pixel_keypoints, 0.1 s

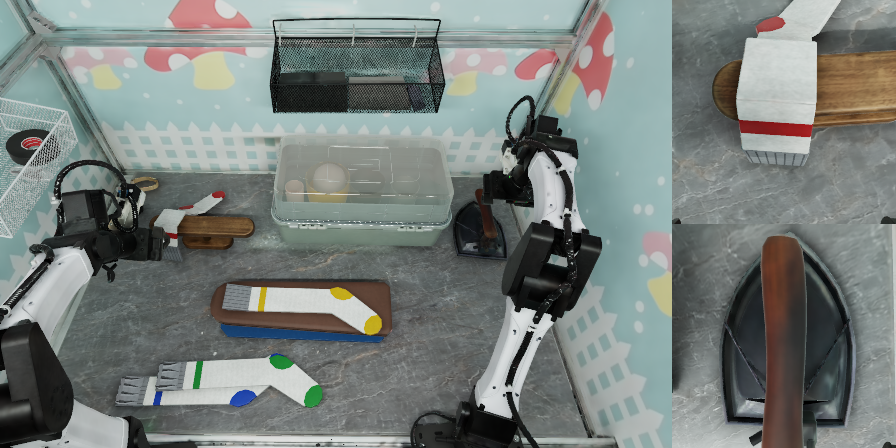R 384 -55 939, 1 30 95, 100 8 -3, 72. L -411 32 867, 5 -5 100, 100 9 -5, 83. Camera 871, 2 -61 -79

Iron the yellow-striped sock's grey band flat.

R684429506645459505680463505 L278531500336525500287519500
